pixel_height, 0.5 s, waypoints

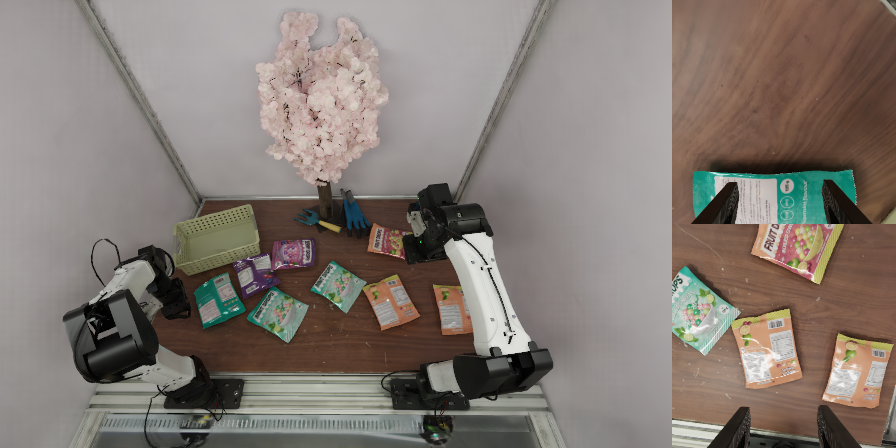R 200 602 398, -4 94 32, 99 0 13, 47. L -492 814 351, 0 100 0, -55 -1 84, 56. Camera 871, -1 76 65, 100 2 0

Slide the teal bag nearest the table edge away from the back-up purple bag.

R416255269500500500499 L178304102498503498501
